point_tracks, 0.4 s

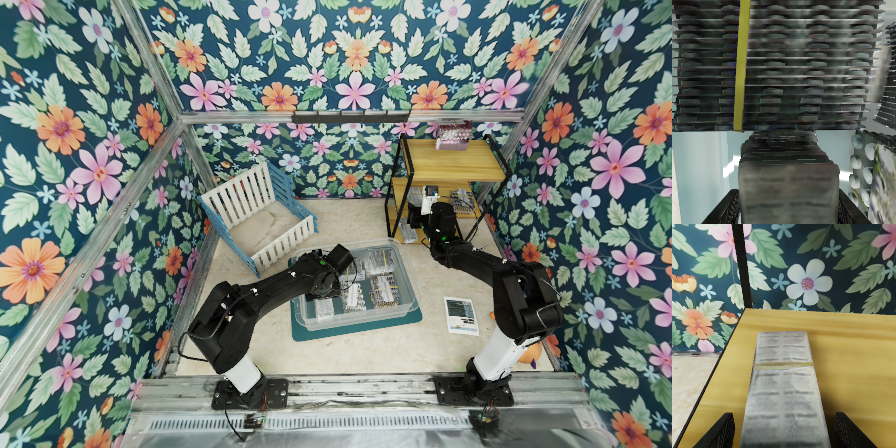R 284 -63 938, -6 -57 82, 100 -5 4, 62. L -44 214 868, -4 40 91, 99 -13 10, 57. Camera 885, 0 -63 -77
0: (431.2, 225.9, 0.840)
1: (407.2, 206.0, 0.936)
2: (430.7, 204.9, 0.939)
10: (322.0, 284.0, 0.758)
11: (334.2, 289.8, 0.872)
12: (310.0, 293.5, 0.864)

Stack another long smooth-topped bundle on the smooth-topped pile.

0: (430.9, 227.0, 0.842)
1: (407.0, 207.5, 0.939)
2: (430.3, 206.4, 0.943)
10: (321.9, 284.2, 0.759)
11: (334.0, 290.0, 0.872)
12: (310.0, 293.7, 0.864)
